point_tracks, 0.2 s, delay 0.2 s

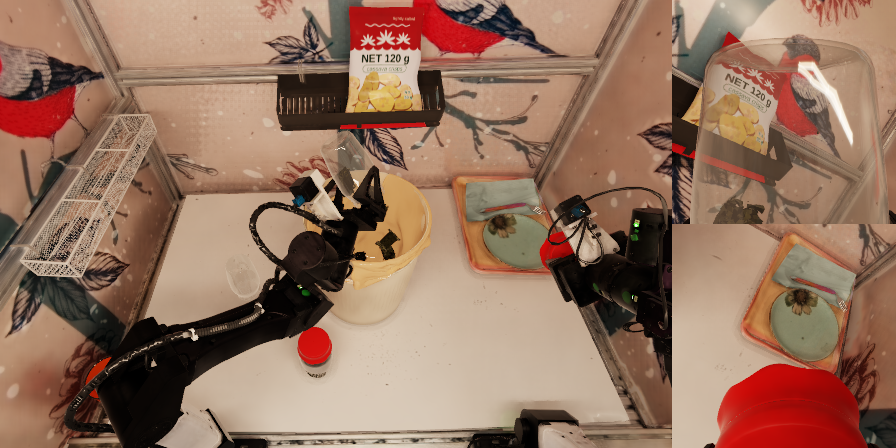R 379 52 606, 7 -18 98, 87 -47 -15, 63. L 34 -80 663, 27 -91 31, 73 -2 -69, 75. Camera 876, -2 -64 -77
0: (621.9, 280.8, 0.488)
1: (547.0, 268.1, 0.612)
2: (596.8, 244.3, 0.599)
10: (337.1, 241.5, 0.625)
11: (376.7, 175.2, 0.630)
12: (335.6, 181.1, 0.695)

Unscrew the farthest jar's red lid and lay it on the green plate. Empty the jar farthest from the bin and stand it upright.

0: (601.2, 263.9, 0.554)
1: (541.2, 255.4, 0.678)
2: (583.6, 247.2, 0.668)
10: (335.7, 239.5, 0.627)
11: (374.7, 182.5, 0.666)
12: (328.9, 169.4, 0.662)
